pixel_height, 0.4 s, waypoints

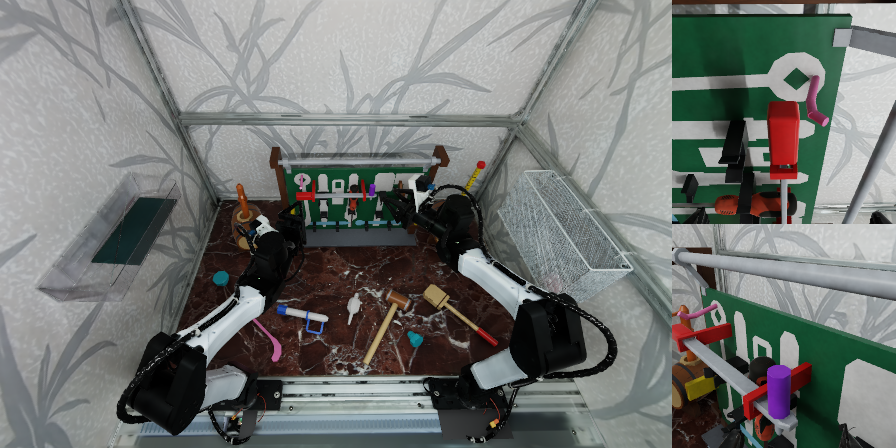R 165 548 555, -73 -1 68, 68 0 73, 45. L -95 580 515, 23 -1 97, 0 -100 -1, 72. Camera 883, 1 77 64, 100 -1 0

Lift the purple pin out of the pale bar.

R374189330498494499492 L300214303500500500499
